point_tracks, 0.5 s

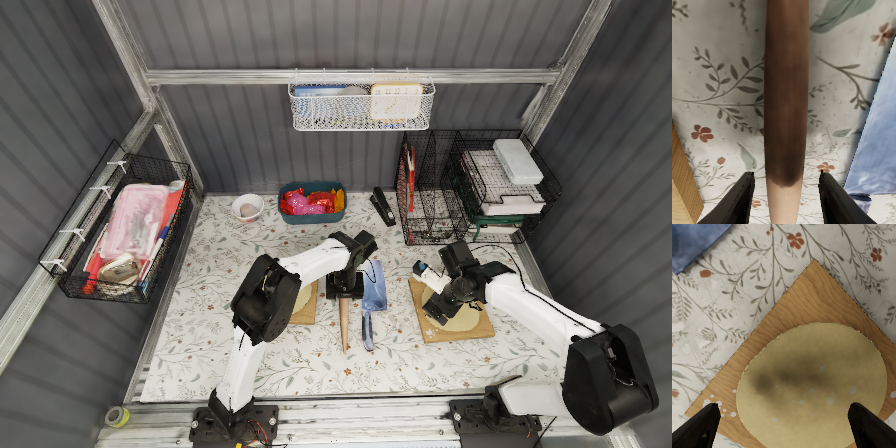R 282 210 864, -9 41 91, 68 -64 35, 88. L 25 214 925, 0 65 76, 100 -1 1, 45. Camera 882, -1 -63 -77
0: (458.9, 291.5, 0.755)
1: (428.1, 315.6, 0.845)
2: (450.5, 286.9, 0.883)
10: (345.4, 276.0, 0.833)
11: (355.7, 297.2, 0.925)
12: (333.3, 297.5, 0.925)

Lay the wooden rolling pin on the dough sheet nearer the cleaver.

0: (458.9, 291.4, 0.755)
1: (428.1, 315.6, 0.845)
2: (450.5, 286.9, 0.883)
10: (344.8, 279.7, 0.846)
11: (354.4, 300.5, 0.938)
12: (332.9, 300.4, 0.937)
